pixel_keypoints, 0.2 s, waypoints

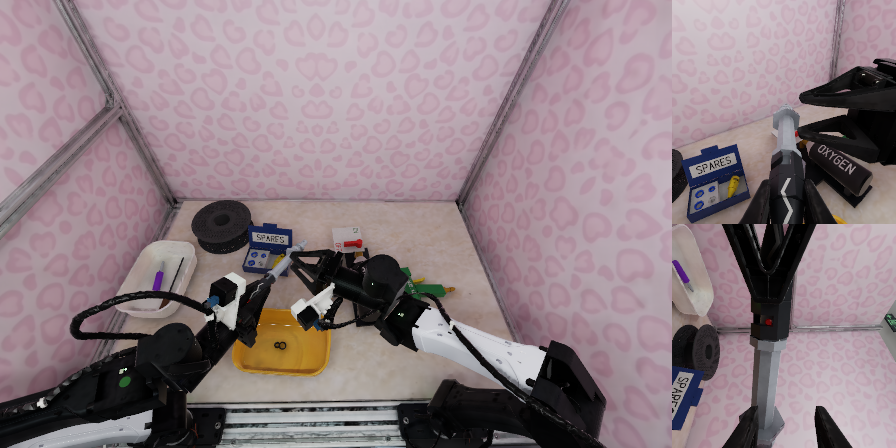R -81 80 604, -92 -34 20, 8 -65 -76, 38. L -148 128 569, 50 -59 64, 86 43 -28, 22. Camera 828, 3 -66 -75

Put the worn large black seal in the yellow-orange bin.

R516590495463565499463540490 L376670487423589489415583477
